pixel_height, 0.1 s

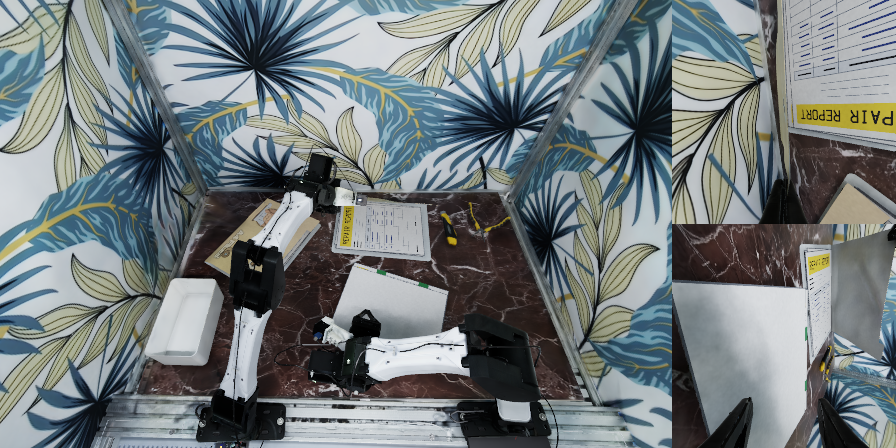R 64 792 310, 15 52 84, 19 -85 49, 50. L 2 732 682, 37 71 59, -14 68 -72, 2. Camera 896, -1 79 62, 100 1 0

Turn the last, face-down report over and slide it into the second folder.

R365341081512506496501 L339197164500500500498
